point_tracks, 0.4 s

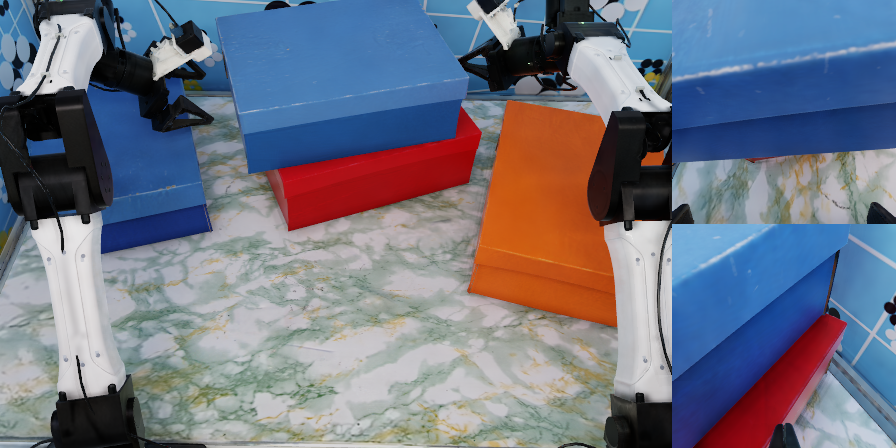R 215 -267 1042, -74 -7 67, 57 -60 56, 0. L -212 -199 976, 74 16 66, 23 85 -47, 90. Camera 791, 0 -65 -76
0: (534.0, 55.3, 0.961)
1: (462.7, 66.0, 1.037)
2: (468.1, 60.5, 1.048)
10: (126.3, 71.4, 0.897)
11: (204.8, 123.4, 0.951)
12: (195.4, 70.0, 1.002)

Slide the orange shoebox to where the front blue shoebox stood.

0: (547.5, 56.6, 0.949)
1: (475.1, 68.6, 1.026)
2: (480.7, 63.1, 1.037)
10: (117.5, 65.5, 0.864)
11: (196.3, 110.2, 0.930)
12: (190.7, 75.7, 0.961)
